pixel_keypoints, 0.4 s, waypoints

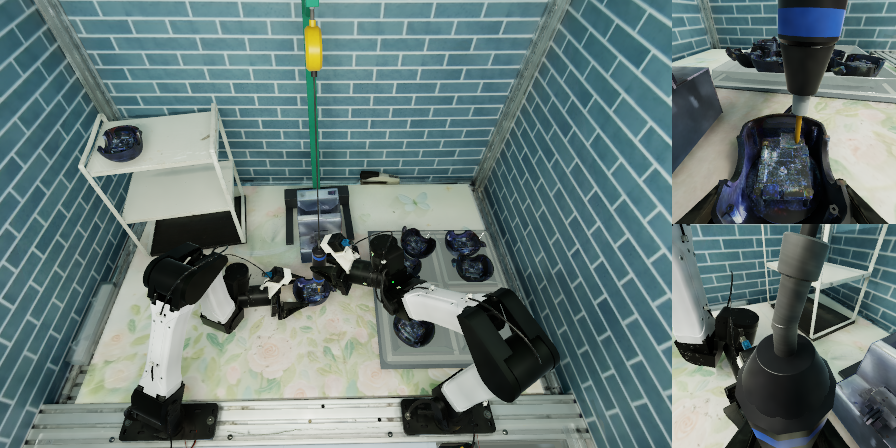R -42 94 838, -91 -13 40, 36 -73 58, 32. L -91 185 959, 96 -4 26, 20 76 -61, 76. Camera 896, 1 -62 -78

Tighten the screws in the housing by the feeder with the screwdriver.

R529571496479567501486547491 L422607500469622504464581496
